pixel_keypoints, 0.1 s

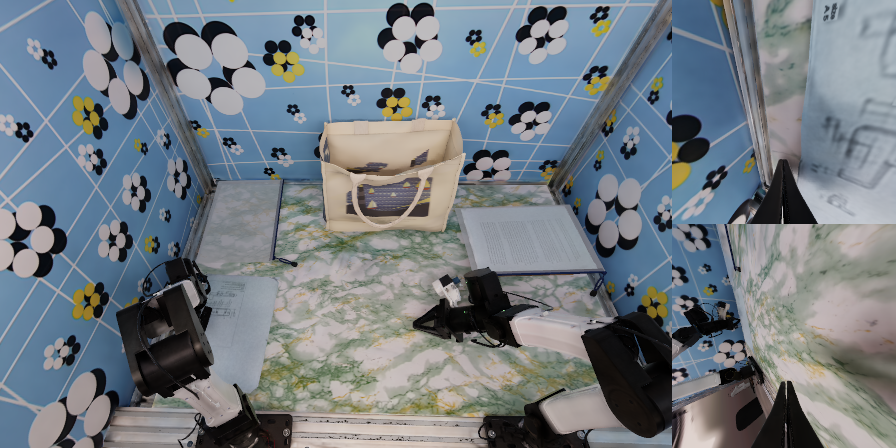R 198 240 865, -79 25 55, 58 58 57, 0. L -393 264 929, -43 52 74, 90 32 29, 0. Camera 893, -4 -61 -79

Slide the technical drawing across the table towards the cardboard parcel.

L357634502355660502347657501
